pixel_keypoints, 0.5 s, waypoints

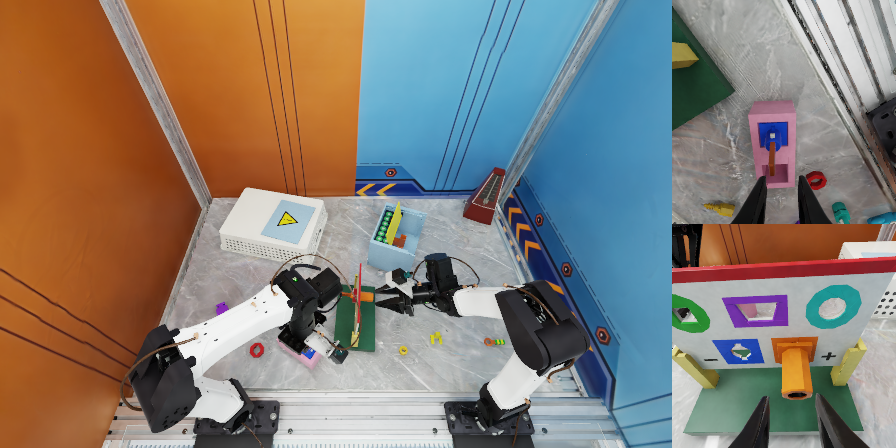R 124 208 875, -94 17 30, 7 -75 65, 36. L -74 292 763, 1 69 73, -57 60 -56, 25. Camera 900, 0 -64 -77

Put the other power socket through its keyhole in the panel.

R587603500544625497543594503 L467640497466679508476660501
